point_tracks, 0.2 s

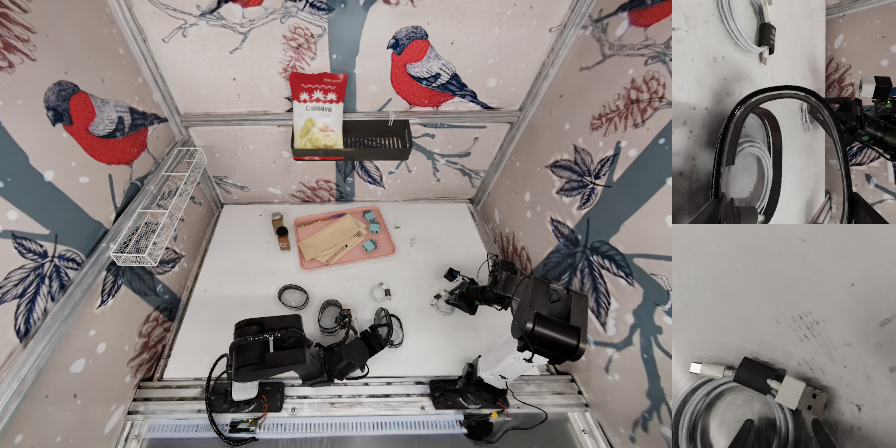R 390 251 925, -47 28 84, 58 -62 53, 29. L 136 322 812, 71 -26 65, 39 -63 -67, 71. Camera 887, -1 -65 -76
0: (483.1, 295.6, 0.825)
1: (447.9, 303.3, 0.912)
2: (453.0, 292.2, 0.938)
10: (354.8, 354.4, 0.734)
11: (389.5, 325.8, 0.782)
12: (374.3, 337.0, 0.843)

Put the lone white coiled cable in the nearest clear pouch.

0: (482.0, 296.4, 0.827)
1: (447.6, 303.4, 0.916)
2: (452.0, 294.3, 0.938)
10: (354.8, 354.4, 0.734)
11: (389.1, 326.1, 0.783)
12: (374.8, 336.7, 0.841)
